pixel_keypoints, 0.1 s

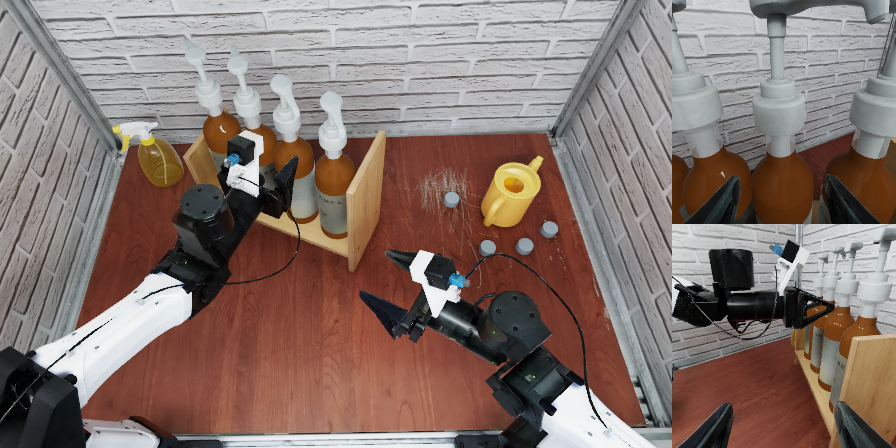R 66 76 647, -85 -46 28, 53 -73 43, 70. L -101 -110 739, 42 -78 47, 91 36 -22, 59. Camera 892, -3 -52 -86

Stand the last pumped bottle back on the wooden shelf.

R621641500529617498561541501 L391503473453428471408404474
